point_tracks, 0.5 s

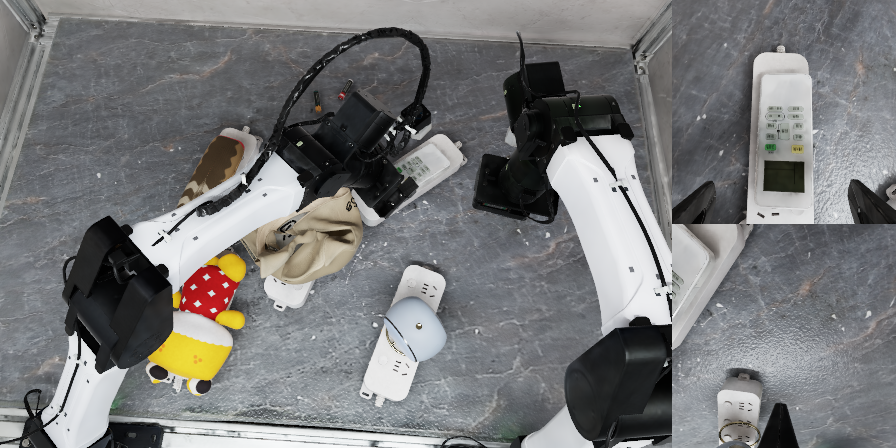R 230 -24 754, 0 30 95, 97 22 -6, 0. L 83 -82 822, 51 -2 86, 58 75 -32, 90. Camera 841, 0 -34 -94
0: (528.5, 174.1, 0.639)
1: (491.8, 205.4, 0.754)
2: (505.8, 208.5, 0.753)
10: (352.3, 165.4, 0.718)
11: (412.1, 197.2, 0.804)
12: (368.5, 145.8, 0.839)

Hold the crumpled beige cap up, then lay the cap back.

10: (321.6, 260.3, 0.604)
11: (352.4, 277.5, 0.726)
12: (313.8, 206.4, 0.718)
